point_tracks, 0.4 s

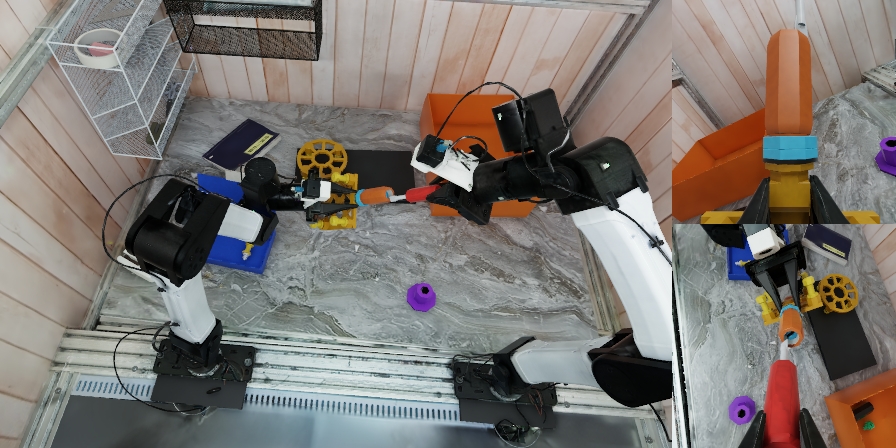R 161 -51 669, -58 7 81, 31 -90 30, 21. L 32 -50 840, 100 3 -5, -4 100 -9, 22. Camera 894, 1 -52 -85
0: (502.8, 180.6, 0.572)
1: (432.5, 203.5, 0.663)
2: (438.7, 181.0, 0.676)
10: (293.0, 197.3, 0.845)
11: (351.5, 209.4, 0.838)
12: (352.3, 188.9, 0.841)

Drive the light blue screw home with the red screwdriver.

0: (504.0, 181.0, 0.571)
1: (433.5, 200.5, 0.663)
2: (439.0, 181.7, 0.673)
10: (293.0, 197.3, 0.845)
11: (351.6, 208.0, 0.838)
12: (352.2, 190.2, 0.841)
